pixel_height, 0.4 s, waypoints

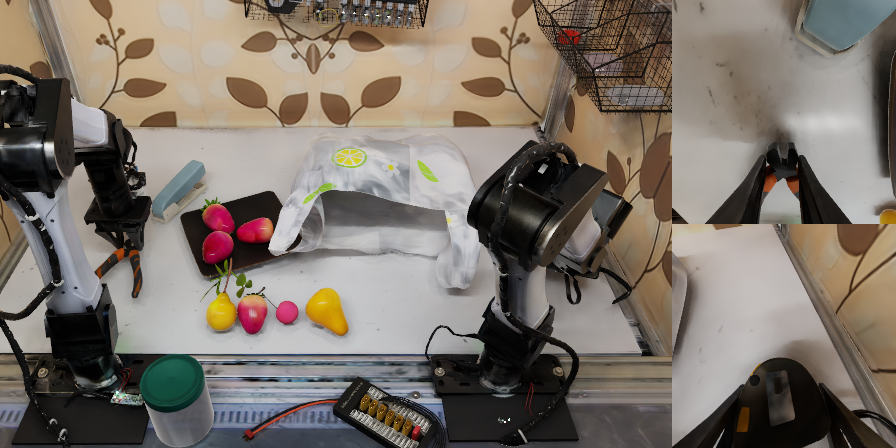R 400 716 763, 18 66 73, 97 2 -26, 69. L -383 724 796, 1 100 3, 100 0 -2, 29. Camera 756, 0 65 76, 100 0 0

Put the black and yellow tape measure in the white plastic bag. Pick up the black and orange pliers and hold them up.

R560245055501498500459 L128232053505500501471
